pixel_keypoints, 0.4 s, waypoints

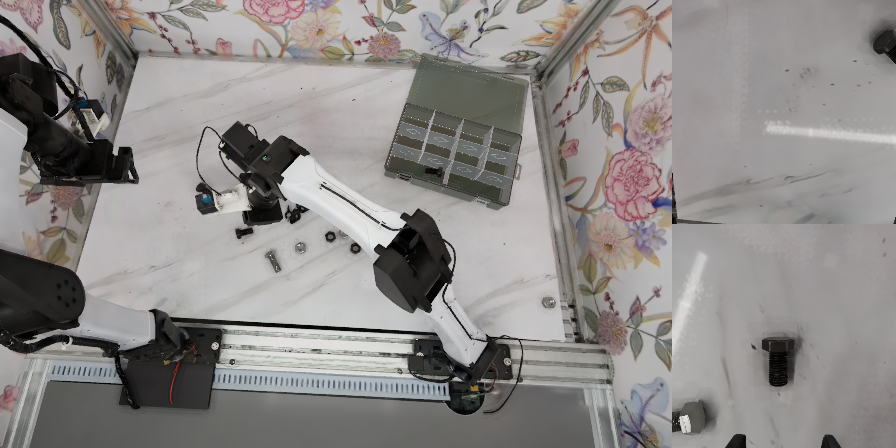R -179 -21 729, -44 36 82, -27 -93 26, 36. L -427 -83 650, -3 28 96, 100 -4 4, 95. Camera 792, 0 -31 -95

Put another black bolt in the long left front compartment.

R427456546414514534408475538 L224390498304438494242442498
